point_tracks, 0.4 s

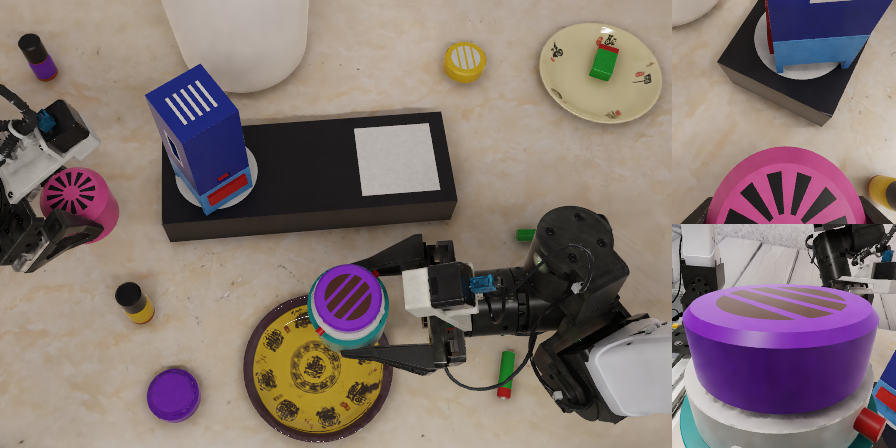R 16 75 616, -100 8 2, -7 -96 26, 66. L -260 -20 705, 51 -1 86, 55 77 -32, 66. Camera 745, 2 -42 -91
0: (493.7, 301.0, 0.614)
1: (358.3, 361.7, 0.605)
2: (350.6, 262.9, 0.627)
10: (-44.8, 200.9, 0.602)
11: (92.0, 237.0, 0.692)
12: (54.2, 170.8, 0.719)

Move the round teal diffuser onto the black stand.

0: (495.7, 306.0, 0.619)
1: (359.8, 343.3, 0.616)
2: (355.5, 293.1, 0.630)
10: (-51.0, 191.3, 0.646)
11: (71.7, 215.8, 0.739)
12: (55.6, 182.5, 0.755)
